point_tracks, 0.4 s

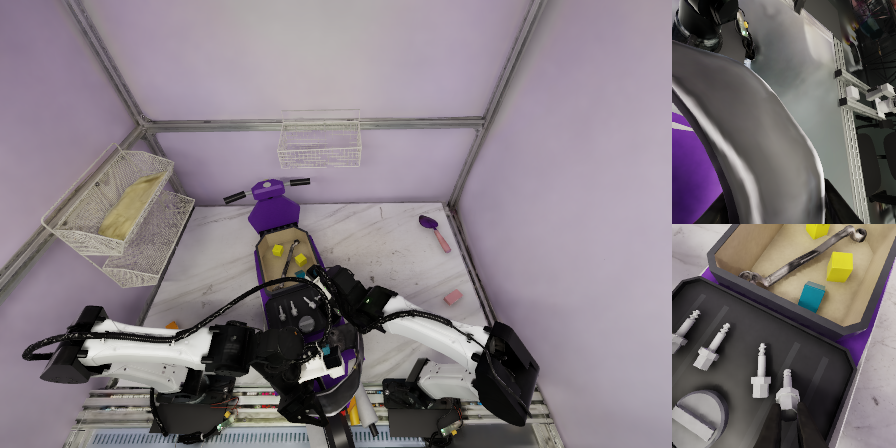R -37 215 780, -49 16 86, 66 -58 48, 12. L -26 382 568, 69 71 13, -2 20 -98, 49. Camera 869, -1 -65 -76
0: (344.7, 303.3, 0.677)
1: (319.0, 303.7, 0.772)
2: (326.7, 295.7, 0.788)
10: (281.7, 371.5, 0.552)
11: (322.3, 423.8, 0.534)
12: (324.5, 394.9, 0.602)

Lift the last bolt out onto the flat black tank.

0: (344.6, 302.3, 0.681)
1: (316.0, 303.0, 0.771)
2: (327.9, 291.1, 0.795)
10: (281.6, 371.6, 0.552)
11: (322.6, 419.8, 0.543)
12: (324.2, 398.2, 0.593)
